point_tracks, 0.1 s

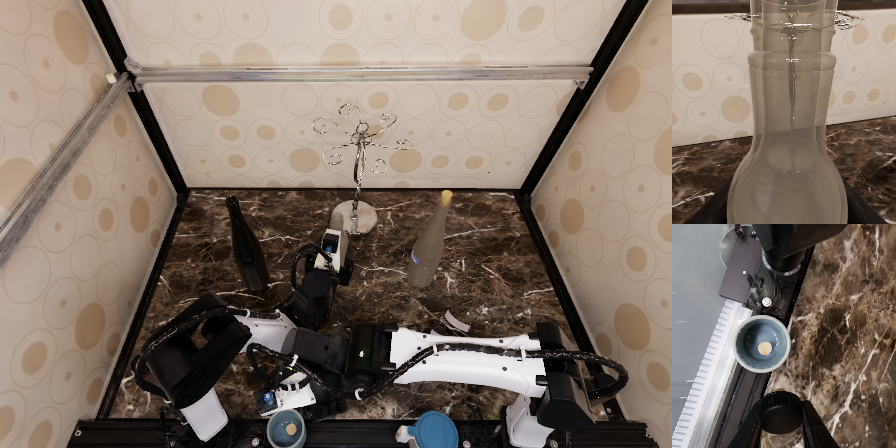R -61 326 676, -45 62 65, -32 -79 53, 29. L -2 46 859, 20 -74 64, 98 20 -7, 64. Camera 899, 0 -63 -77
0: (331.5, 377.5, 0.598)
1: (306.6, 413.7, 0.663)
2: (299.3, 386.2, 0.688)
10: (323.8, 286.9, 0.782)
11: (352.4, 247.2, 0.856)
12: (317.8, 240.0, 0.862)

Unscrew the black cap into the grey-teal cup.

0: (321.9, 383.8, 0.603)
1: (295.2, 414.3, 0.670)
2: (292.4, 403.0, 0.681)
10: (323.7, 281.9, 0.799)
11: (342.6, 241.0, 0.874)
12: (325.1, 238.1, 0.877)
